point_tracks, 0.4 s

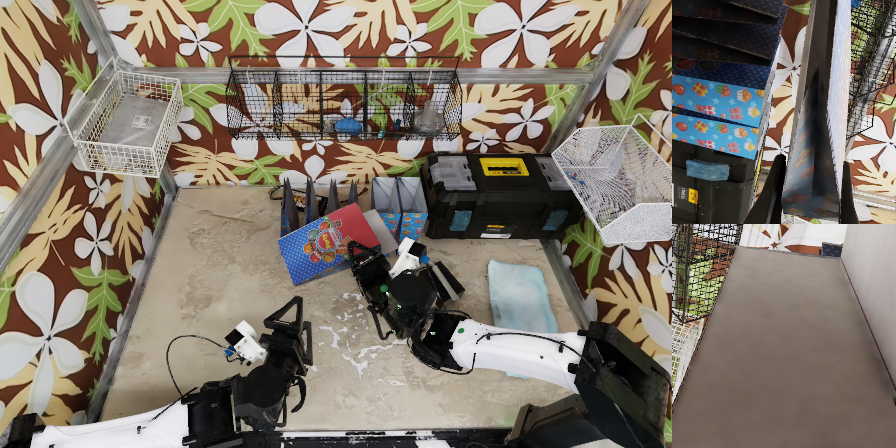R 39 58 760, -47 -64 61, 23 57 78, 44. L -64 169 693, 29 -68 68, -14 -73 -67, 80. Camera 878, 0 -62 -78
0: (388.0, 297.7, 0.687)
1: (352.3, 244.2, 0.735)
2: (358.4, 260.4, 0.786)
10: (275.4, 377.5, 0.612)
11: (295.6, 299.4, 0.660)
12: (306.7, 330.1, 0.726)

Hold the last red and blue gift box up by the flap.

0: (399.2, 295.6, 0.682)
1: (364.2, 243.9, 0.742)
2: (369.6, 262.0, 0.786)
10: (279.7, 381.5, 0.614)
11: (297.0, 302.3, 0.655)
12: (311.3, 330.5, 0.724)
